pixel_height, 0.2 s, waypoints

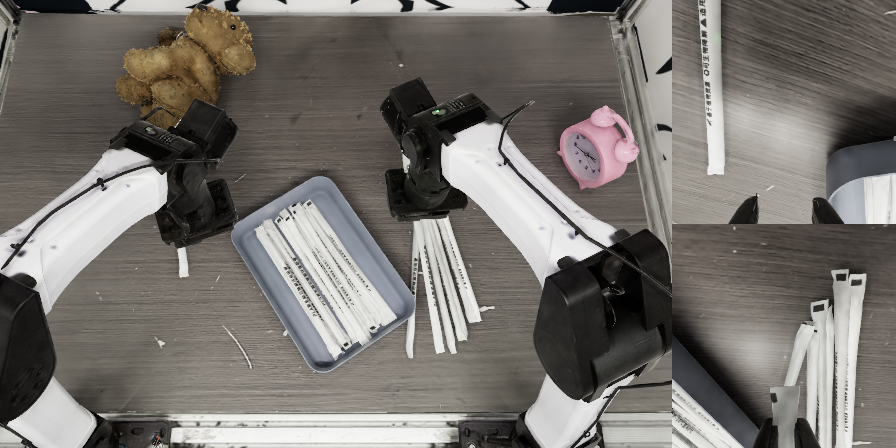R 121 756 274, 1 100 -2, 99 0 11, 8. L -191 775 250, -1 100 -3, 94 2 35, 27. Camera 843, 0 95 32, 100 0 0

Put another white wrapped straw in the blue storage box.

R417212087500500500498 L189218067502511500499
